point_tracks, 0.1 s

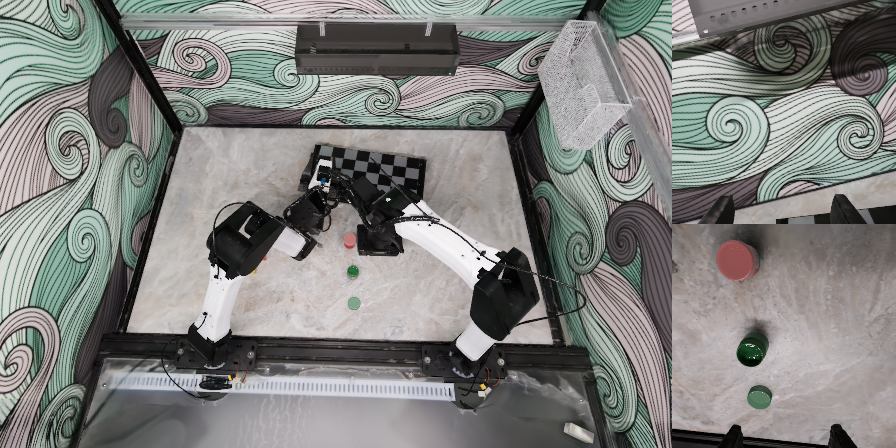R 92 67 925, -7 42 91, 100 3 6, 46. L -36 -170 1003, 14 -96 23, 97 17 16, 51. Camera 995, -2 -46 -89
0: (382.5, 231.7, 0.817)
1: (360.3, 250.9, 0.923)
2: (386.9, 251.5, 0.927)
10: (315.7, 203.1, 0.975)
11: (335.5, 162.8, 1.009)
12: (309.2, 157.4, 0.997)

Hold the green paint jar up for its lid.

0: (357.9, 243.0, 0.863)
1: (342.5, 263.1, 0.970)
2: (370.6, 262.7, 0.969)
10: (304.0, 197.1, 0.986)
11: (320.6, 156.5, 1.022)
12: (294.1, 152.7, 1.008)
